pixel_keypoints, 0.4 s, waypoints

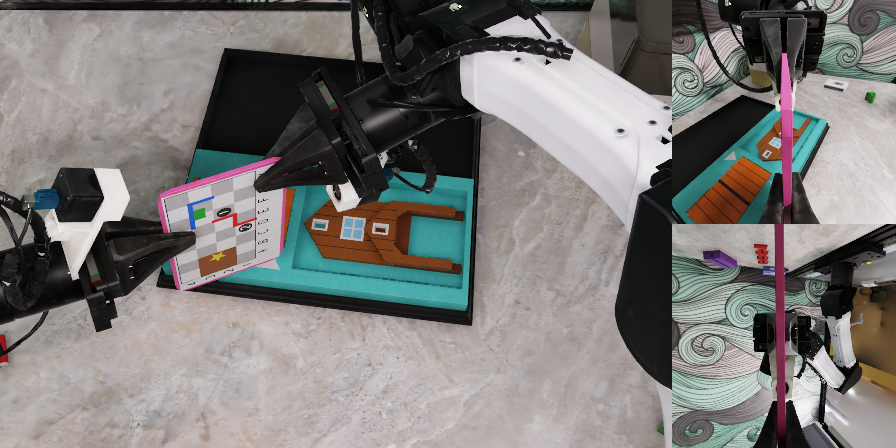R -59 -40 602, -88 47 2, 42 80 -43, 4. L -137 11 622, 90 -27 35, 41 80 -43, 4. Camera 731, -1 -50 -87

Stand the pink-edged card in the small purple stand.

R555329501419397510442464490 L201578499347531501340505498
